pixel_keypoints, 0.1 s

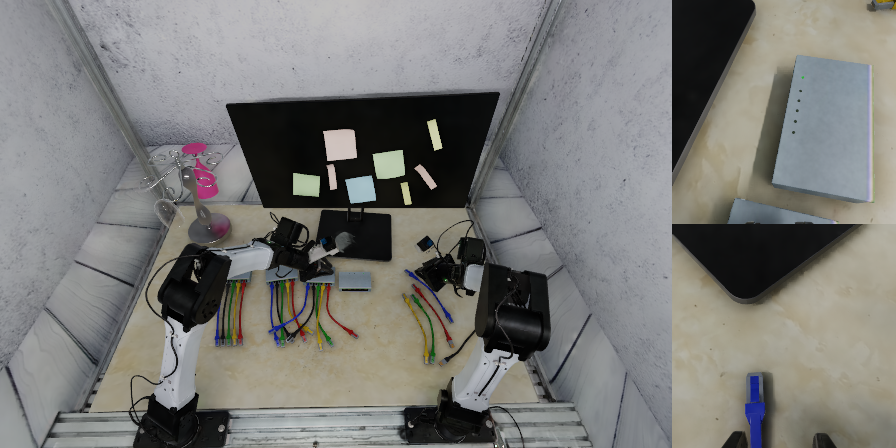R 266 139 985, -43 2 90, 76 -53 37, 29. L -23 137 982, 77 32 55, 17 72 -67, 14. Camera 877, -1 -67 -74

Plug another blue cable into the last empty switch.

R615581501578584490588567500 L460551500494572503492562497
